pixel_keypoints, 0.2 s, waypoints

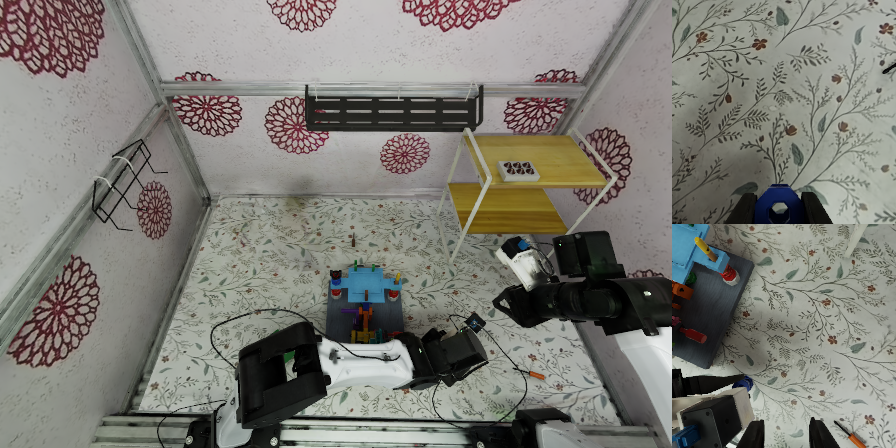R 336 153 621, -23 24 94, 93 -23 28, 29. L 265 290 723, 54 16 83, 60 62 -51, 24. Camera 833, -1 -65 -76

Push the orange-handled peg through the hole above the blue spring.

R723622513660623516683618511 L587693448610683458603672443
